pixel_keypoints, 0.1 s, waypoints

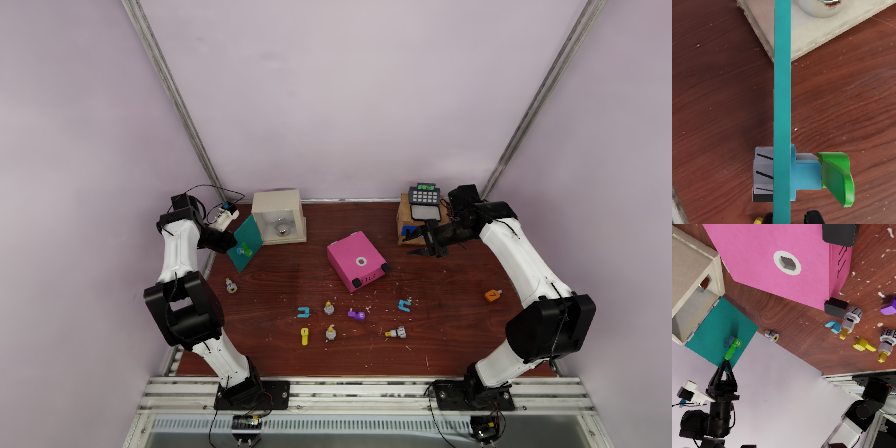R 209 63 761, -73 32 61, 27 95 -18, 30. L -341 60 867, 23 21 95, 91 30 -29, 13. Camera 873, -2 -64 -77

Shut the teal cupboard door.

R614514502570522500576543502 L393524484410529498403529486
